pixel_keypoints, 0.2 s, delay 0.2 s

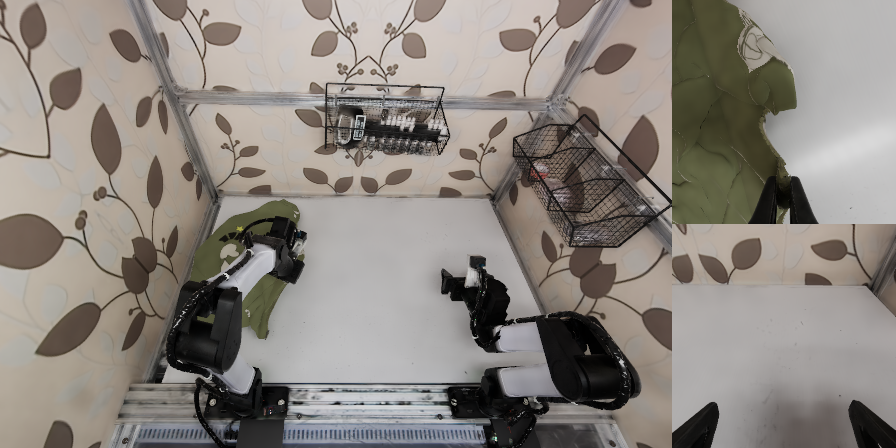R 376 147 929, -2 -52 86, 100 0 2, 93. L -137 149 919, 9 39 92, 91 35 -23, 9. Camera 890, 2 -64 -76

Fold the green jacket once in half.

R639615500 L436517373453536396446532393
